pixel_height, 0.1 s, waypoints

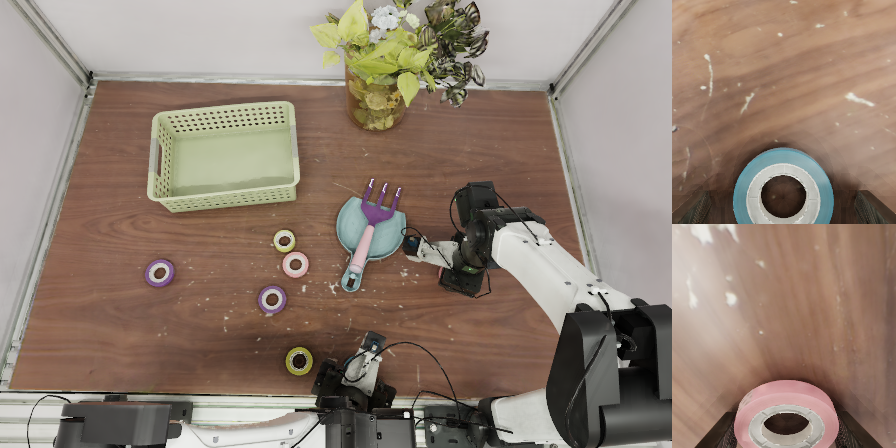R 244 763 205, 2 100 -1, 35 0 94, 53. L 46 761 17, 17 87 46, 93 1 -38, 84. Camera 777, 1 93 38, 100 -1 0

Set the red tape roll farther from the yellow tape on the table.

R454274015500500500513 L357375016500500500458
